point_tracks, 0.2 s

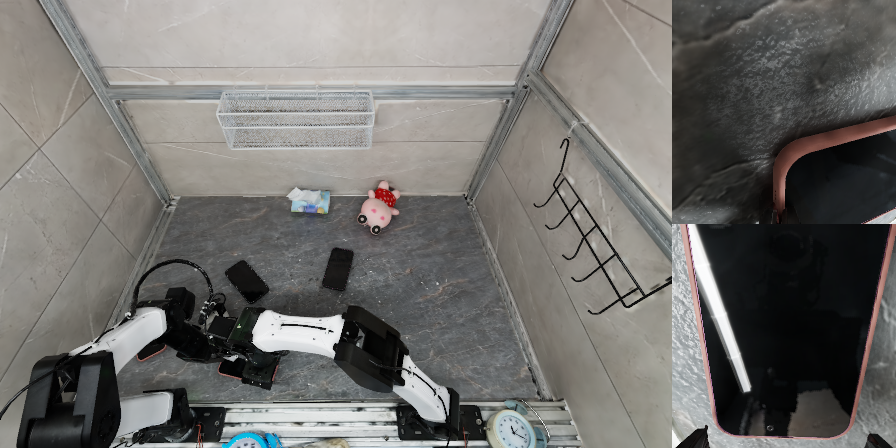R -168 360 806, 0 64 77, 21 -75 62, 72. L -307 351 837, 41 64 65, 89 -12 -44, 6. Camera 888, 0 -64 -77
0: (261.0, 350.8, 0.713)
1: (263.0, 385.8, 0.777)
2: (275.5, 348.4, 0.834)
10: (186.5, 338.9, 0.759)
11: (222.7, 357.8, 0.831)
12: (215.6, 357.2, 0.842)

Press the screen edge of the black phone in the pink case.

0: (263.1, 352.4, 0.719)
1: (265.4, 387.6, 0.782)
2: (277.8, 350.0, 0.840)
10: (189.4, 343.4, 0.770)
11: (223.2, 362.7, 0.842)
12: (216.3, 361.9, 0.853)
